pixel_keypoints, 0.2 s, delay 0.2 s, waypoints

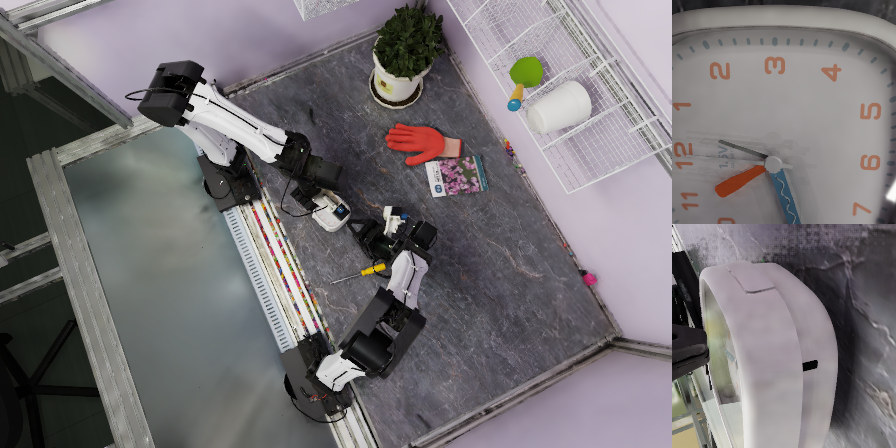R 49 16 902, -72 -42 55, 31 51 80, 61. L -44 -59 911, 18 37 91, -69 71 -15, 0. Camera 941, 0 -19 -98

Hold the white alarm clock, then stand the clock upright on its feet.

R549528518510488509517505505 L470436510480471509484463509
